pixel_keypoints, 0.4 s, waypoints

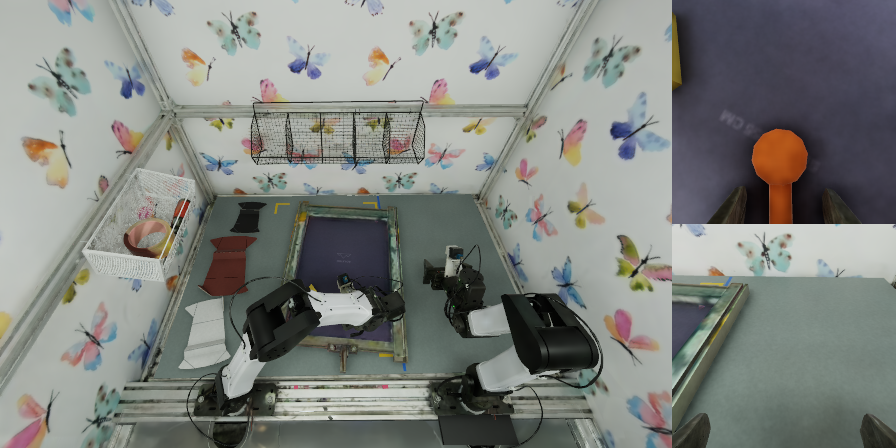R 335 125 904, -4 -53 85, 100 -3 3, 94. L 42 263 877, -23 14 96, 91 -32 26, 49. Camera 870, 0 -63 -78

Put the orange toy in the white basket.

R618599500 L525636502517623496508629508
